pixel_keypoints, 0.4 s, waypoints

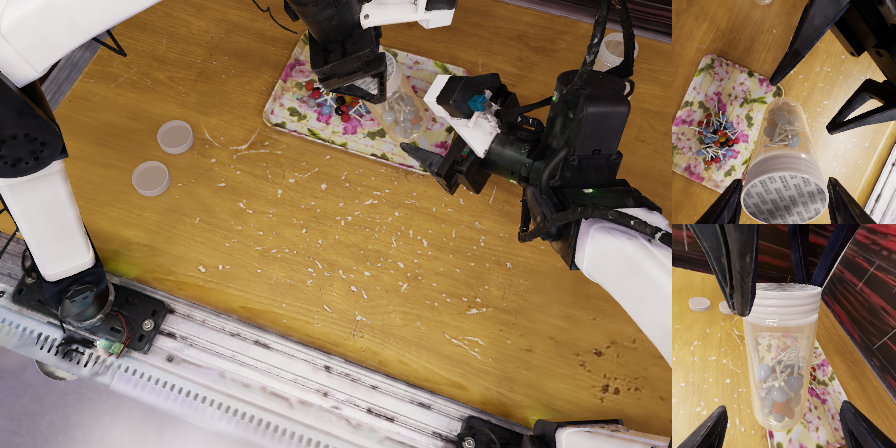R 109 -122 650, -72 -43 55, 53 -85 3, 82. L 39 -166 610, 43 35 83, 8 90 -42, 56. Camera 735, 0 -42 -91

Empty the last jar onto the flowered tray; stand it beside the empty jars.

R670380511556379509605266507 L490148478549279492545240463
